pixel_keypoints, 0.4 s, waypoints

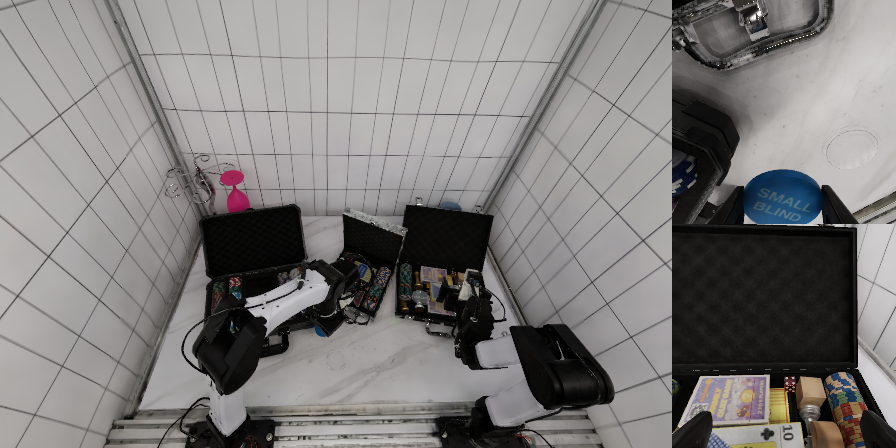R 385 186 889, 21 -55 81, 98 14 -16, 93. L -33 289 811, -5 69 72, 71 53 -46, 47. Camera 877, 2 -68 -73

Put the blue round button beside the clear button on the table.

R629635500 L517657478521696483508671483
